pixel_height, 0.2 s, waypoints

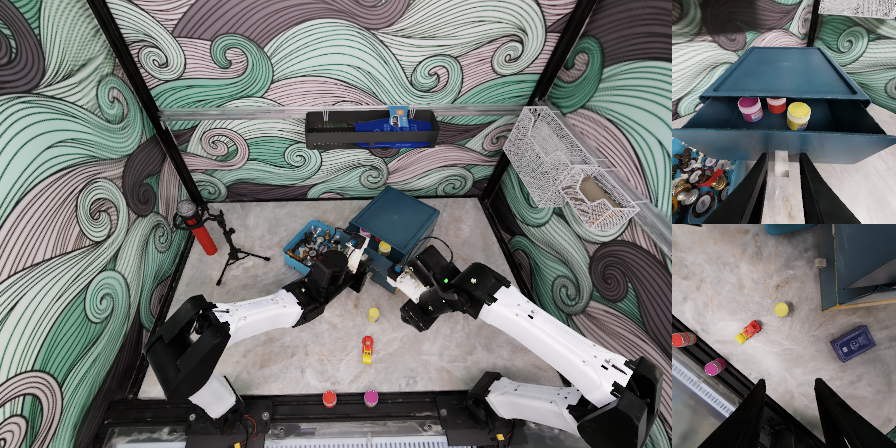R 177 700 323, -23 94 24, 72 0 70, 51. L 67 683 464, 59 34 73, 78 -1 -62, 32. Camera 871, -1 76 65, 100 1 0

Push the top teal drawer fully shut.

R412311170500499499501 L368253190501501501501
